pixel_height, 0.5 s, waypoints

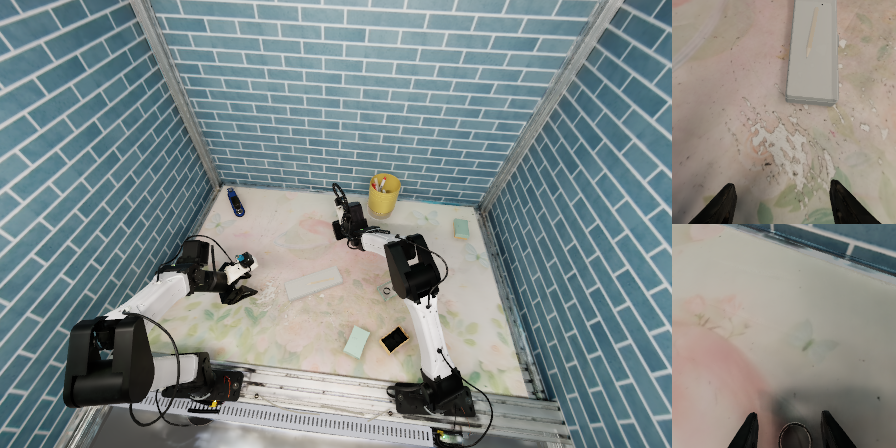R 26 832 685, -32 61 72, 91 0 41, 40. L -249 773 396, 63 71 31, 46 -2 -89, 60. Camera 861, 1 77 64, 100 -2 0

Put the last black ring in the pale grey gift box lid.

R342228017499501500501 L250284089500500500499
